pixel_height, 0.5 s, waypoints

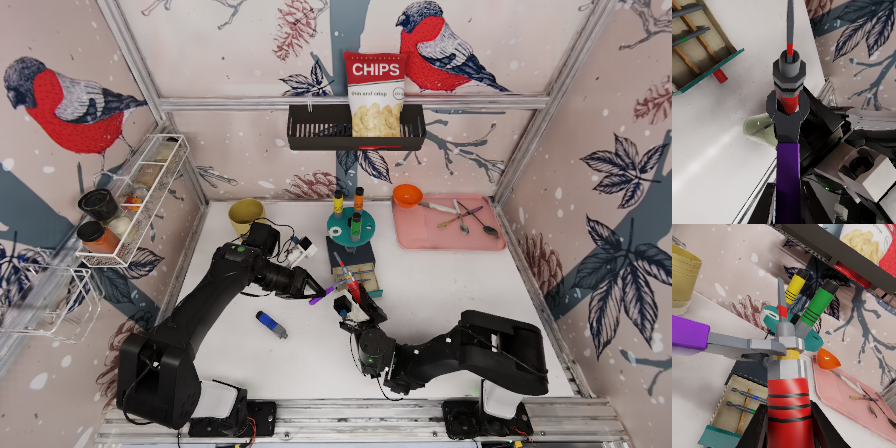R 51 719 388, -16 2 99, 84 -52 15, 26. L -43 675 358, 83 55 -6, 49 -79 -37, 15. Camera 885, 0 76 65, 100 0 0

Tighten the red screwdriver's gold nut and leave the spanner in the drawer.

R353294167500500499474 L319294209500500500485
